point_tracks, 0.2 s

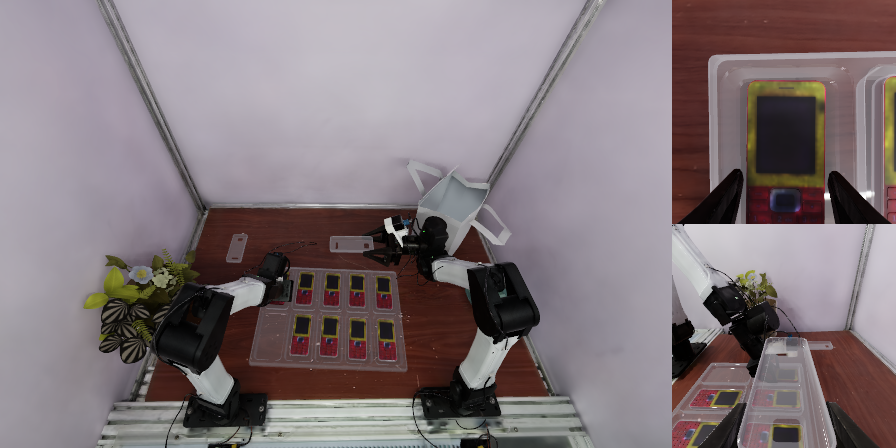R 90 60 834, -100 -1 -1, 0 -75 66, 54. L -192 221 970, 0 23 97, 100 7 -2, 62. Camera 903, 3 -65 -76
0: (408.7, 245.3, 0.836)
1: (368.3, 255.5, 0.809)
2: (366.4, 235.0, 0.859)
10: (271.0, 289.5, 0.853)
11: (291.1, 290.7, 0.969)
12: (266.6, 288.9, 0.970)

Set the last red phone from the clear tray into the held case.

0: (408.7, 245.2, 0.836)
1: (367.7, 249.5, 0.823)
2: (366.9, 240.3, 0.845)
10: (271.0, 290.0, 0.856)
11: (288.7, 291.8, 0.972)
12: (268.3, 290.3, 0.973)
